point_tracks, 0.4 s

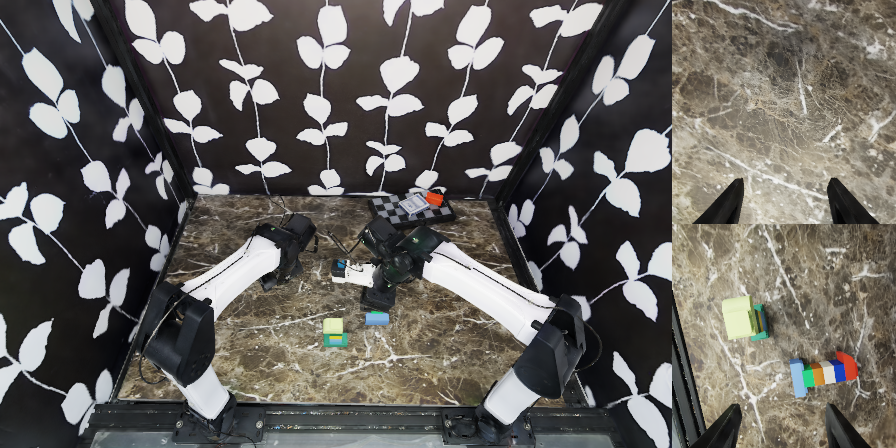R 72 170 776, -34 55 76, 19 -76 63, 60. L -157 138 865, -26 38 89, 83 -38 40, 60. Camera 898, 1 -64 -77
0: (390.0, 274.2, 0.684)
1: (364.1, 311.9, 0.751)
2: (368.5, 281.6, 0.801)
10: (281.1, 264.3, 0.758)
11: (289.9, 269.9, 0.881)
12: (262.2, 283.5, 0.849)

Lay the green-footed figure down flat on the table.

0: (429.8, 263.4, 0.696)
1: (397.9, 297.8, 0.768)
2: (408.2, 271.1, 0.816)
10: (275.9, 327.7, 0.696)
11: (280.3, 310.7, 0.822)
12: (249.3, 324.9, 0.791)
